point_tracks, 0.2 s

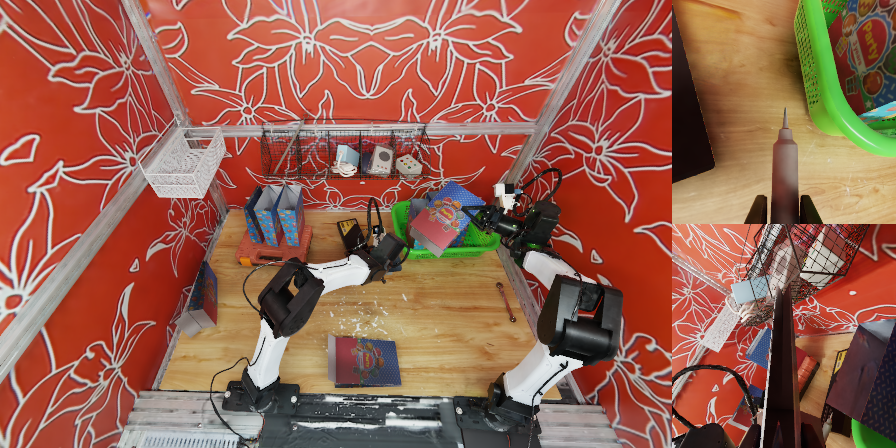R 381 -39 824, -81 -41 42, 37 20 91, 24. L 175 115 945, 34 -3 94, 93 -16 -34, 17. Camera 881, -2 -67 -74
0: (509.9, 227.7, 0.773)
1: (466.5, 208.6, 0.804)
2: (465.8, 212.3, 0.844)
10: (381.4, 264.0, 0.832)
11: (393.5, 257.6, 0.939)
12: (382.7, 259.0, 0.951)

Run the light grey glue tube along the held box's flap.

0: (509.8, 227.8, 0.773)
1: (466.4, 208.9, 0.806)
2: (465.7, 212.3, 0.842)
10: (374.3, 259.1, 0.852)
11: (381.3, 255.3, 0.966)
12: (372.1, 256.3, 0.972)
